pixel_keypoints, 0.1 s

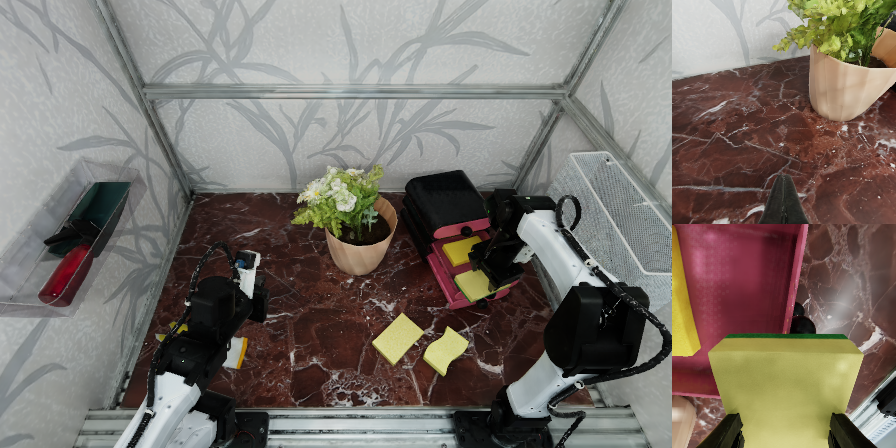R 359 134 828, -1 66 75, 38 70 -61, 54. L -168 128 771, 27 -38 88, 95 23 -20, 0. Camera 882, 0 -64 -77

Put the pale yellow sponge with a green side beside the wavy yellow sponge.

R664553461635580465655613471
